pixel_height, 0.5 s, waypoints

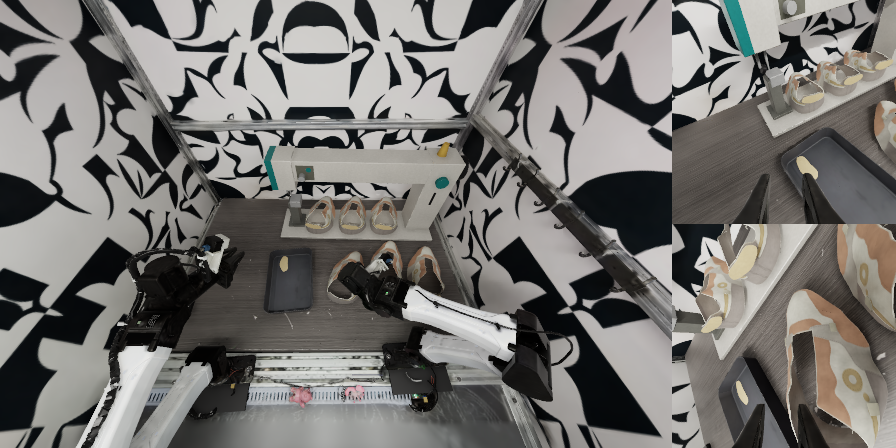R 64 644 313, -16 68 72, 59 65 -48, 21. L -289 532 313, 38 33 86, 88 16 -45, 22. Camera 802, 0 78 62, 100 -1 0

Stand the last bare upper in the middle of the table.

R372266161500469494506 L237253270500500500499
